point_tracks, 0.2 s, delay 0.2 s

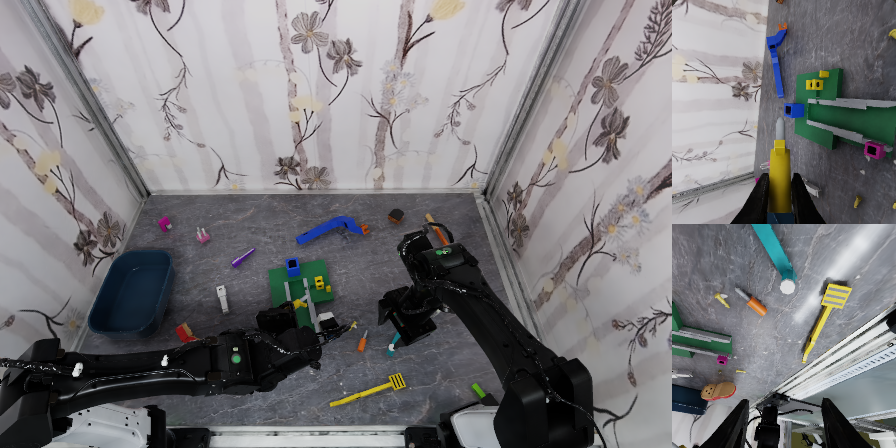R 114 226 767, -36 68 64, 48 72 -50, 50. L -99 180 769, 12 -35 93, 16 93 33, 14. Camera 903, 0 -64 -77
0: (419.8, 301.1, 0.691)
1: (381.6, 318.3, 0.785)
2: (400.0, 347.5, 0.750)
10: (273.0, 348.4, 0.657)
11: (290.4, 317.0, 0.775)
12: (287.1, 303.1, 0.763)

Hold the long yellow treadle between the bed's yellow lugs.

0: (432.0, 326.1, 0.696)
1: (399.0, 338.1, 0.799)
2: (414.9, 369.2, 0.759)
10: (272.9, 348.3, 0.657)
11: (289.7, 314.1, 0.772)
12: (287.7, 305.9, 0.765)
